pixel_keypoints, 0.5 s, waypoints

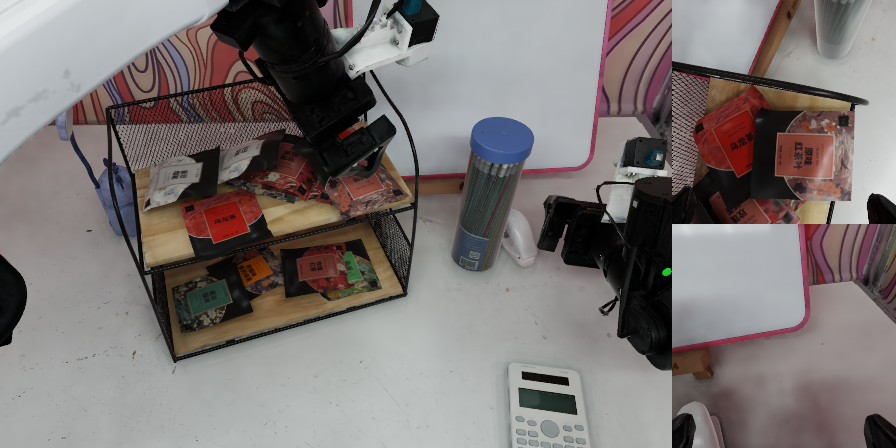R 312 -16 670, 12 -44 89, 99 13 -7, 94. L 7 -92 542, 30 36 88, 46 76 -46, 94. Camera 572, -2 -70 -71

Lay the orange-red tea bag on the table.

L477255517546429512494311513
